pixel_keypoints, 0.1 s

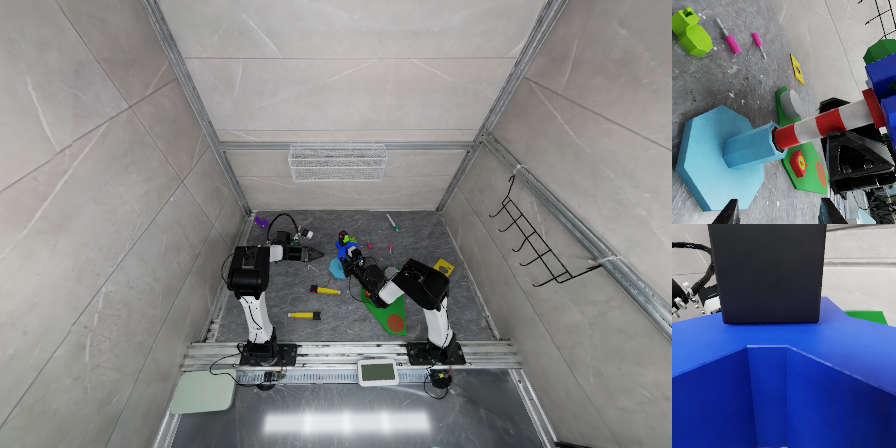R 32 131 902, -60 -62 50, 80 -45 39, 32. L -71 141 929, 97 7 22, 23 -18 -96, 43. Camera 910, 0 -65 -76

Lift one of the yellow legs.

R528581492505556492516544497 L457550474486555493482553479
